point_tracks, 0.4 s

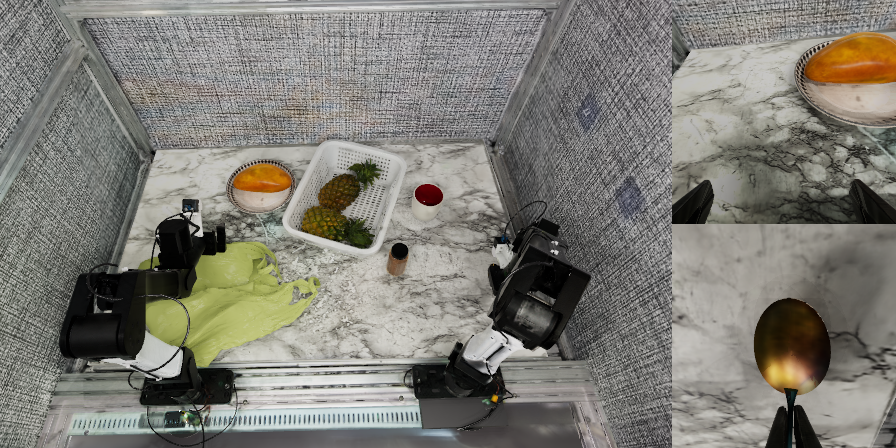R 415 171 989, 1 52 85, 100 -1 0, 6. L -349 6 1036, -1 -48 88, 100 4 4, 93. Camera 961, -1 -55 -84
0: (519.2, 272.2, 0.887)
1: (495.3, 292.0, 0.989)
2: (505.7, 291.9, 0.989)
10: (189.6, 251.1, 0.931)
11: (225.5, 227.2, 1.038)
12: (182.1, 225.5, 1.034)

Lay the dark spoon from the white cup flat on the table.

0: (517.0, 277.5, 0.901)
1: (494.6, 298.0, 1.001)
2: (502.4, 297.9, 1.001)
